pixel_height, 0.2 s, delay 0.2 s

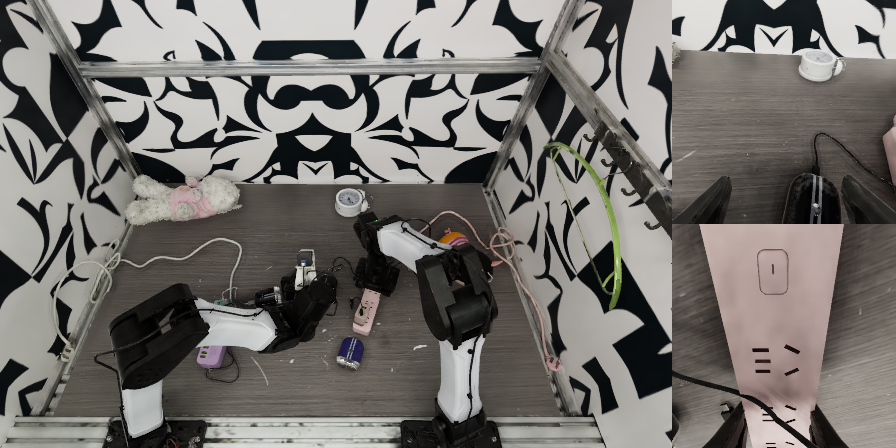R 99 860 465, -3 100 -4, 94 1 -33, 43. L -58 800 482, 6 37 93, 100 -6 -4, 76. Camera 891, 0 78 63, 100 0 0

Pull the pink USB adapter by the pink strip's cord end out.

R374294025497496500457 L312274091500500500501
